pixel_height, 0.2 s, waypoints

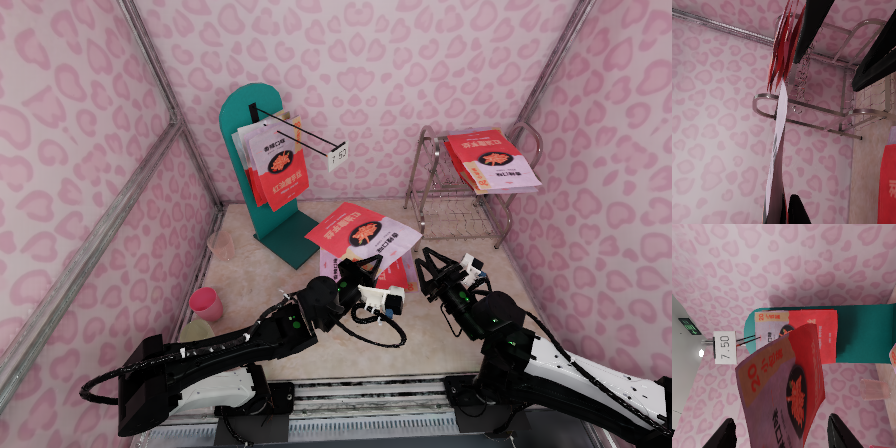R 208 555 378, -49 -15 86, -12 99 10, 50. L 95 538 361, 68 -4 73, 22 96 -15, 5. Camera 870, 0 75 66, 100 0 0

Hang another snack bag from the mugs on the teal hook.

R422263293497502492499 L366264343483500489496
